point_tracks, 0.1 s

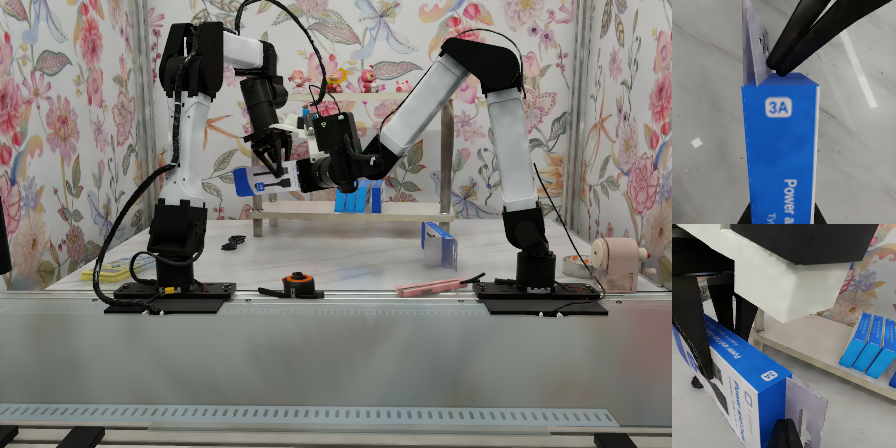R -47 -103 1323, -32 -4 95, 93 -19 31, 0. L -117 -110 1366, 29 96 2, -48 16 -86, 21. Camera 333, -1 -98 -19
0: (331.4, 171.2, 1.209)
1: (308.3, 173.9, 1.320)
2: (317.6, 172.3, 1.326)
10: (263.9, 116.7, 1.363)
11: (274.9, 172.7, 1.348)
12: (285.7, 170.8, 1.383)

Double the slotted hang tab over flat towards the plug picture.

0: (330.7, 170.3, 1.210)
1: (307.2, 172.5, 1.320)
2: (316.5, 171.0, 1.326)
10: (263.9, 116.7, 1.363)
11: (275.1, 172.7, 1.348)
12: (285.6, 170.9, 1.383)
